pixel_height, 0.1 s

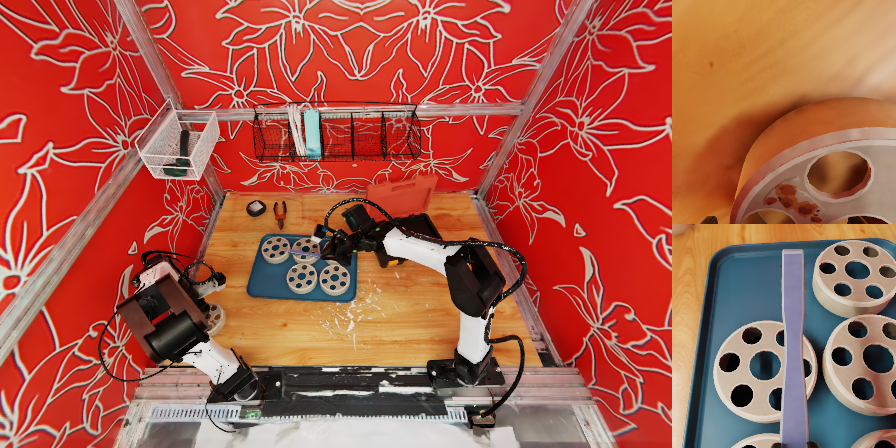R -53 728 471, -76 64 9, 12 0 99, 12. L -448 828 334, 0 100 1, 71 1 -70, 59. Camera 865, -2 77 64, 100 2 0

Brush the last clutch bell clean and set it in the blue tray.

R324255137500500500488 L201311030499498499501
